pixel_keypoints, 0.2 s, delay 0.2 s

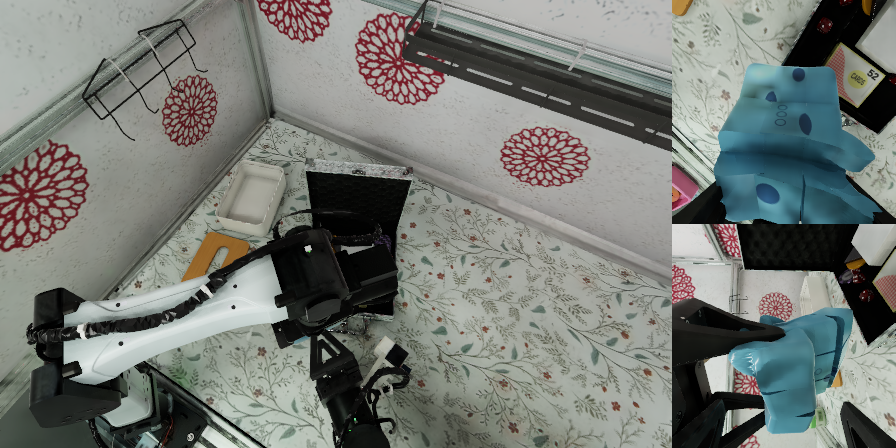R -25 190 570, -41 -75 52, 4 55 83, 84. L -39 149 579, -7 38 92, 91 -36 22, 78. Camera 764, -1 -49 -87

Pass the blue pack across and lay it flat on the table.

R510763528478639532484667521 L477616500502618499450653501
